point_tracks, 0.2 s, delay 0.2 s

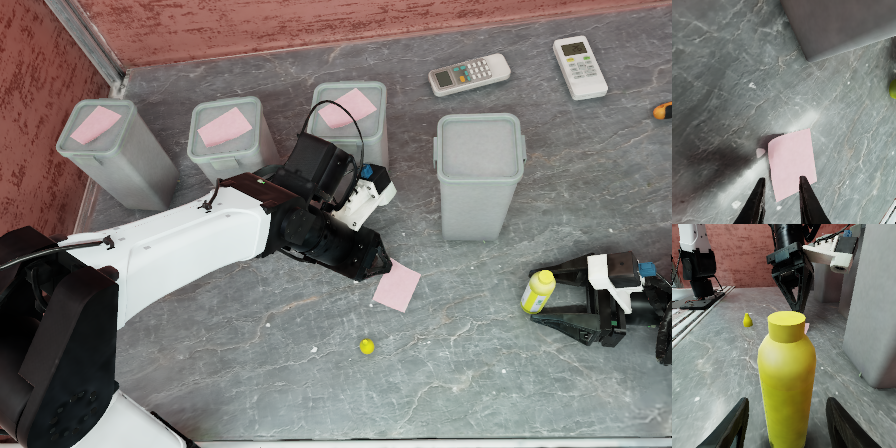R 267 94 659, -96 -4 28, 17 -88 45, 56. L 58 55 708, 64 33 69, 65 24 -72, 22. Camera 697, -16 -46 -87
0: (645.4, 303.7, 0.626)
1: (541.6, 324.3, 0.642)
2: (540.8, 269.1, 0.677)
10: (320.2, 236.1, 0.625)
11: (388.2, 267.8, 0.693)
12: (367.0, 259.0, 0.723)

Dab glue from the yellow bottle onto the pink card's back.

0: (645.5, 303.5, 0.626)
1: (541.7, 324.3, 0.642)
2: (540.7, 269.0, 0.677)
10: (319.4, 236.9, 0.627)
11: (387.1, 269.8, 0.694)
12: (365.7, 261.2, 0.724)
